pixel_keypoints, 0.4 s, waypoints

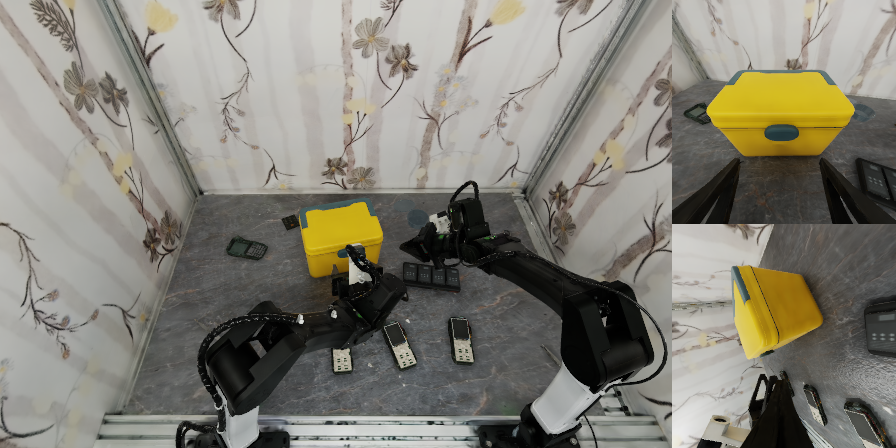R 176 58 895, -71 7 71, 51 73 44, 0. L 41 108 893, -19 -51 84, 98 -15 12, 80. Camera 904, -2 -63 -78

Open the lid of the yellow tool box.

R610531508565529505568537505 L529611499537558499496569499
